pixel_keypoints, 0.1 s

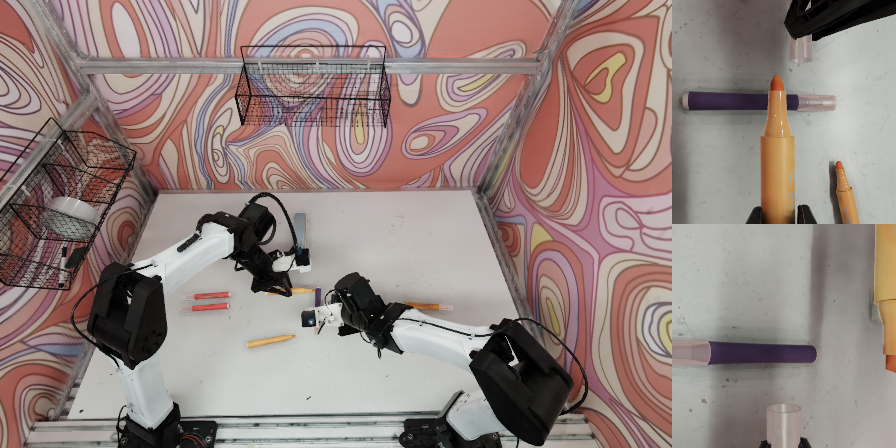R -6 202 868, -45 4 89, -7 -100 1, 14. L -119 161 859, 52 65 56, 1 65 -76, 15. Camera 878, 0 -63 -77

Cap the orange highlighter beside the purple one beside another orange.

R520626488494613488494601485 L420557497450605504451596491
